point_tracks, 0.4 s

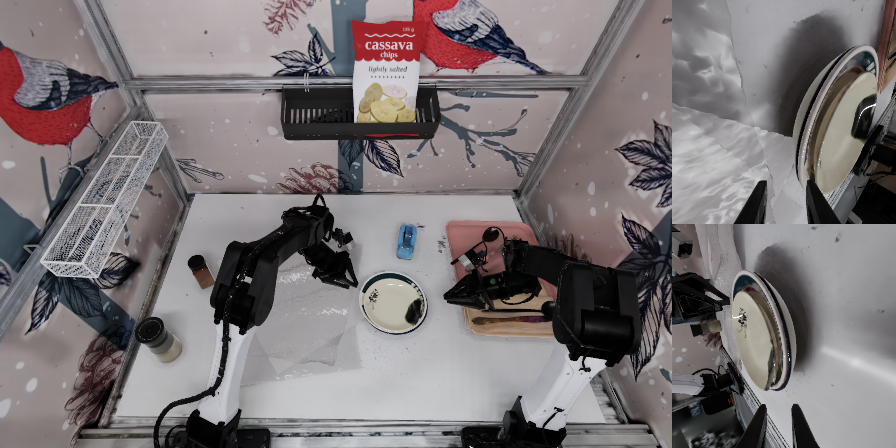R 286 184 897, -82 33 47, 57 56 60, 20. L 36 157 951, 63 65 42, 69 -23 -68, 29. Camera 887, 0 -64 -77
0: (500.3, 285.8, 0.840)
1: (447.6, 294.0, 0.885)
2: (453.5, 300.9, 0.908)
10: (320.2, 255.5, 0.901)
11: (356.5, 282.2, 0.934)
12: (343.2, 284.4, 0.968)

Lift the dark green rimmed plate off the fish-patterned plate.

0: (498.1, 286.3, 0.843)
1: (445.5, 293.6, 0.889)
2: (451.2, 300.0, 0.913)
10: (321.4, 260.0, 0.912)
11: (357.1, 286.3, 0.945)
12: (343.9, 288.7, 0.977)
